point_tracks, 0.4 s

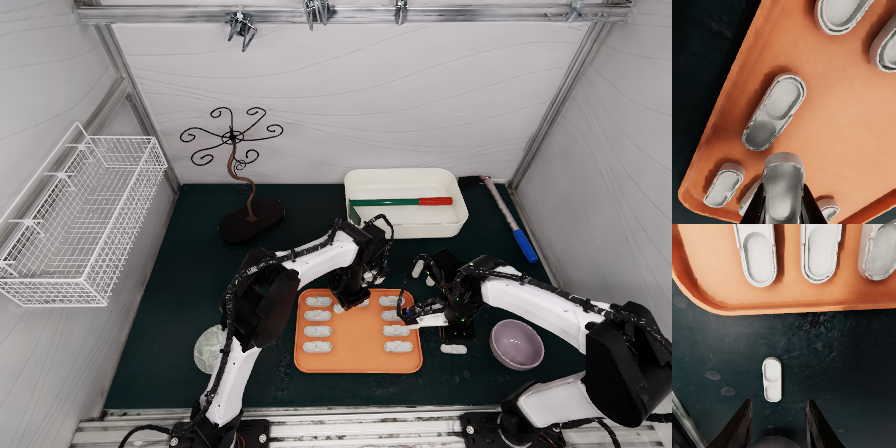R 262 255 830, 1 66 75, 7 -75 66, 38. L 24 199 894, -4 68 73, 52 64 -57, 23. Camera 865, 1 -65 -76
0: (460.7, 308.4, 0.740)
1: (449.6, 345.2, 0.811)
2: (446.1, 321.6, 0.849)
10: (348.9, 275.6, 0.806)
11: (350.3, 309.7, 0.881)
12: (341.1, 296.6, 0.906)

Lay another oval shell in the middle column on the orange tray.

0: (473.8, 316.8, 0.740)
1: (460.7, 352.5, 0.812)
2: (456.5, 327.9, 0.850)
10: (358.7, 280.0, 0.790)
11: (357.5, 312.7, 0.869)
12: (354.6, 299.0, 0.894)
